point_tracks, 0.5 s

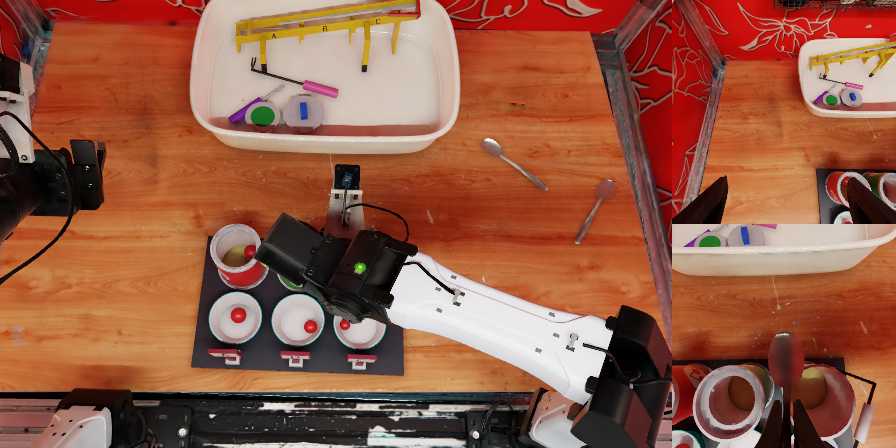R 9 19 753, 0 -27 96, 100 5 1, 6. L -298 -79 576, -1 -47 88, 100 3 3, 81. Camera 860, 3 -37 -93
0: (343.0, 267.4, 0.638)
1: (332.8, 237.1, 0.753)
2: (351.7, 238.0, 0.753)
10: (-3.4, 198.8, 0.470)
11: (105.1, 151.9, 0.577)
12: (9.8, 149.0, 0.574)

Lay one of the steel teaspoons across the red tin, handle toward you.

0: (289.8, 261.8, 0.630)
1: (290.9, 229.7, 0.744)
2: (305.3, 230.7, 0.744)
10: (-3.3, 199.1, 0.470)
11: (105.2, 151.9, 0.577)
12: (9.7, 149.0, 0.574)
